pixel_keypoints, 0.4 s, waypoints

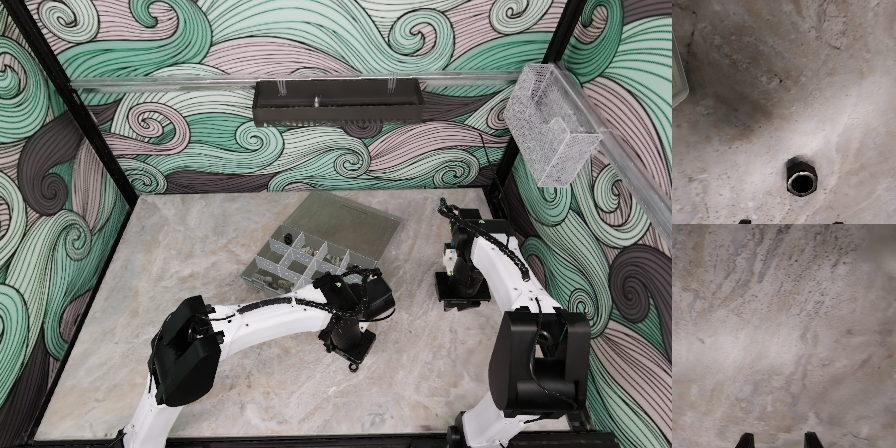R 255 180 844, 1 65 76, 100 0 -2, 26. L 32 276 839, 13 61 78, 83 37 -42, 40. Camera 881, -2 -65 -76

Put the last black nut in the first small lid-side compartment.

R629578500608623500625623500 L516662499534707498507682501
